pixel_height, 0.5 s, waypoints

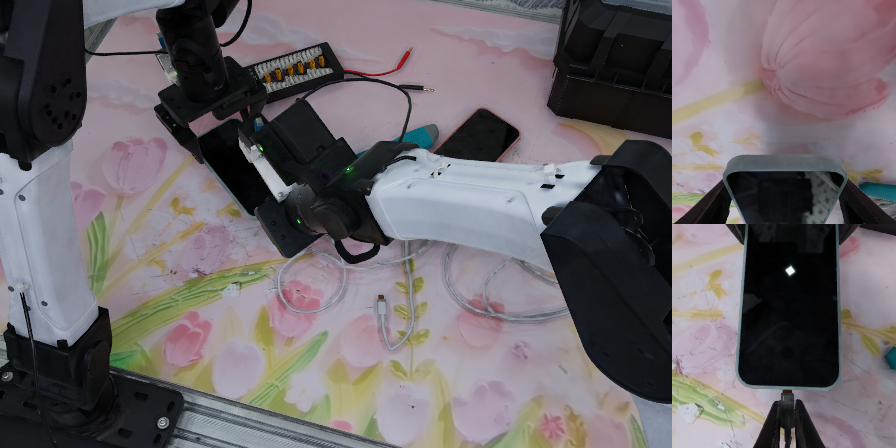R -66 662 421, -36 82 45, 77 -1 64, 8. L -152 658 534, 8 99 -9, 79 -1 61, 73. Camera 720, -1 85 52, 100 1 0

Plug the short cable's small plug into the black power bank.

R274189081508503510492 L236154061488505488458
